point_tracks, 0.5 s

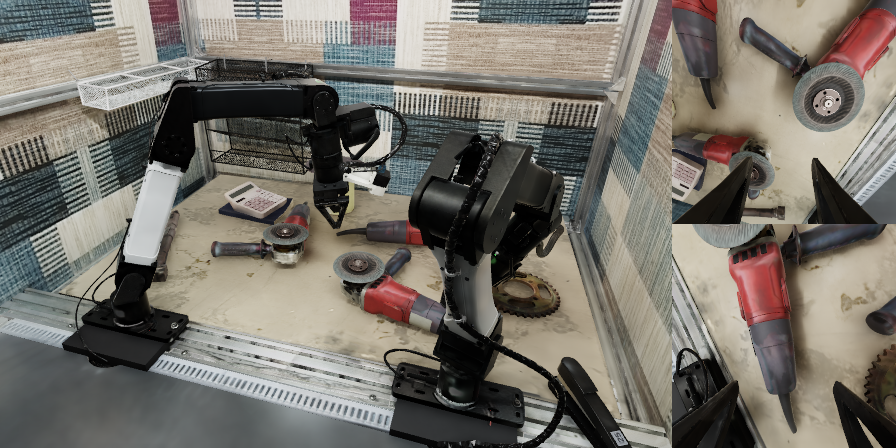R 229 125 820, -40 66 64, 71 -22 67, 94. L -1 -20 921, 12 82 56, 1 56 -83, 59. Camera 600, -1 -88 -48
0: (503.1, 251.7, 0.743)
1: (444.2, 302.8, 0.782)
2: (476.9, 282.8, 0.858)
10: (327.9, 161.6, 0.854)
11: (335.8, 225.1, 0.888)
12: (335.6, 204.2, 0.954)

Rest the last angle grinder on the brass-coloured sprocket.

0: (477.4, 241.6, 0.760)
1: (424.7, 294.2, 0.805)
2: (459.4, 271.7, 0.877)
10: (305.9, 134.3, 0.847)
11: (323.7, 197.2, 0.884)
12: (321.7, 176.9, 0.949)
